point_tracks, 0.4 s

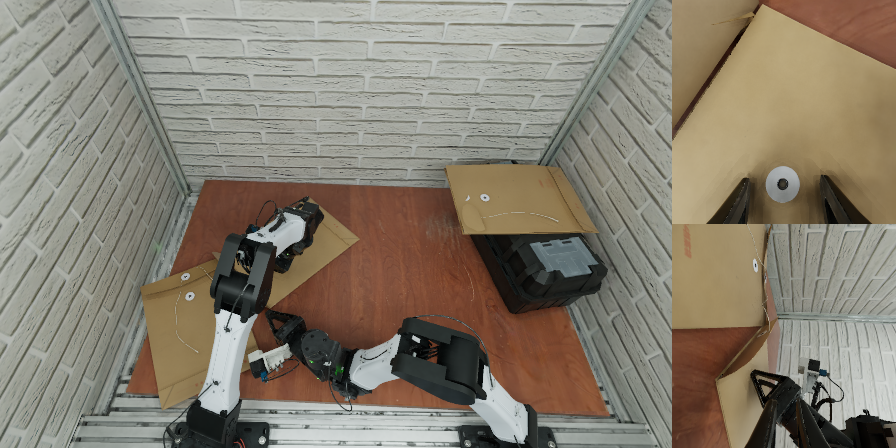R -152 220 847, -73 -46 50, -8 -68 -73, 16. L -186 104 1037, -55 37 74, 30 -74 60, 51. Camera 889, 1 -63 -78
0: (306.9, 349.1, 0.787)
1: (273.5, 320.7, 0.861)
2: (270.3, 313.2, 0.834)
10: (290.7, 246.2, 0.948)
11: (276.7, 250.2, 1.058)
12: (266.6, 269.8, 1.016)

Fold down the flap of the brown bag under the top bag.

0: (306.9, 349.1, 0.787)
1: (273.4, 320.6, 0.860)
2: (270.3, 313.3, 0.835)
10: (290.2, 247.9, 0.951)
11: (274.1, 258.3, 1.049)
12: (270.1, 266.5, 1.032)
